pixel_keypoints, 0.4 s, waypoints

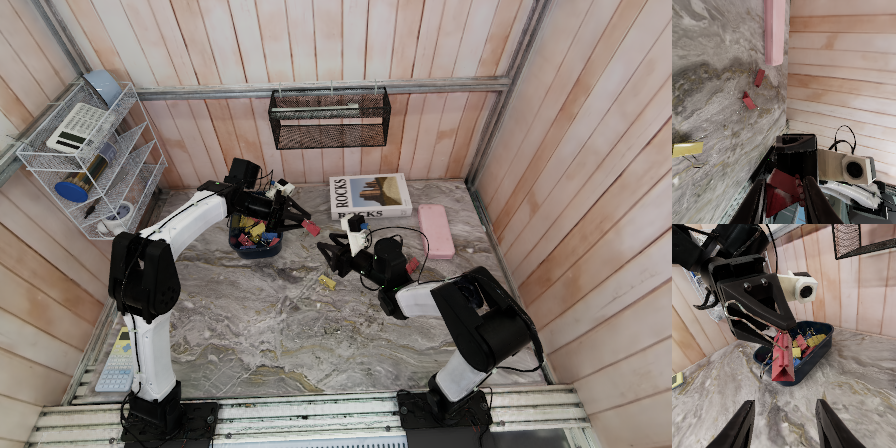R -21 45 832, -79 -42 45, 61 -43 67, 43. L -82 -11 848, 93 25 25, 36 -62 -69, 24. Camera 857, -2 -64 -77

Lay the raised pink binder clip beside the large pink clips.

R522550510477522510492508503 L422475502471488506467501497
